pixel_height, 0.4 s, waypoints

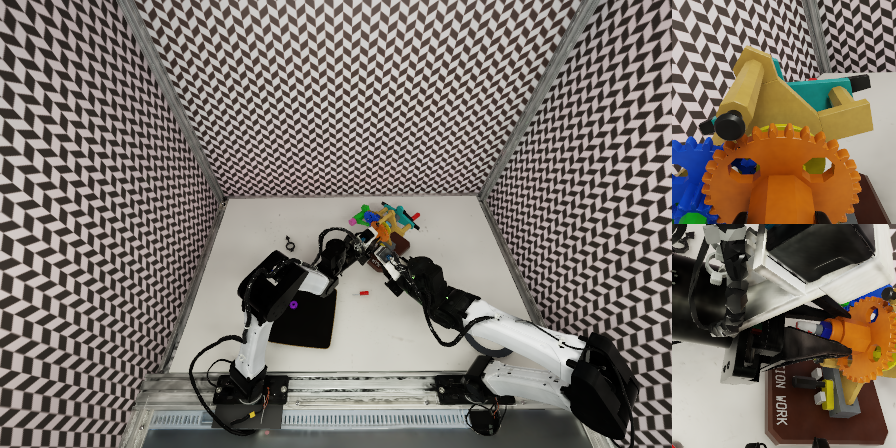R 134 698 414, -44 43 79, 71 -37 60, 21. L 111 733 537, 74 3 67, 63 29 -72, 29. Camera 881, -1 78 63, 100 2 0

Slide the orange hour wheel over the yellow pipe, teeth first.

R386263183 L374236147501500499471
